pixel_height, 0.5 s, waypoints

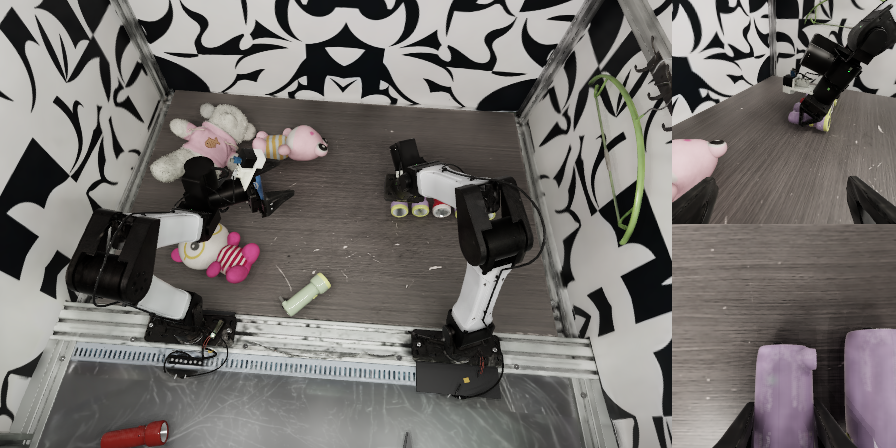R 192 894 579, 1 90 43, 100 2 -7, 36. L -112 745 517, 91 11 40, 41 -1 -91, 86. Camera 918, 2 88 47, 100 -2 0

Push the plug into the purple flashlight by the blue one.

R398190021507502498482 L282178174501500500501
